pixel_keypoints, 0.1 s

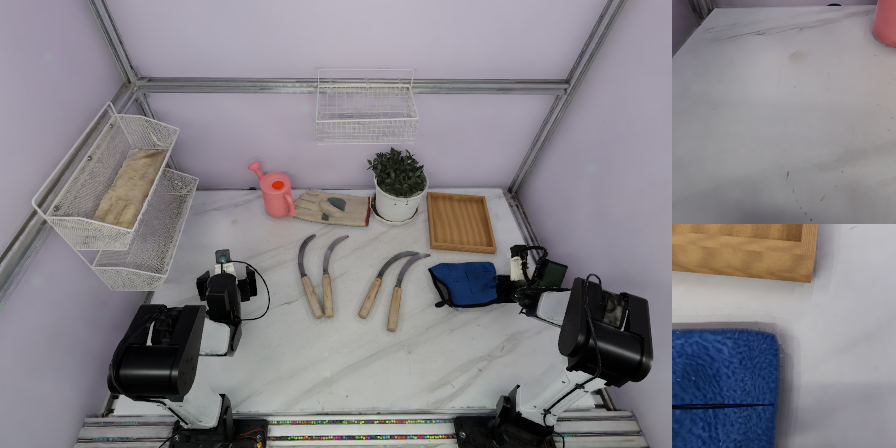R 464 159 990, -2 -12 99, 100 -1 2, 40. L -285 129 938, -26 -46 85, 97 -10 24, 93. Camera 887, 1 -63 -78

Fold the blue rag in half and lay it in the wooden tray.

R689606500662587501668587500 L393616500
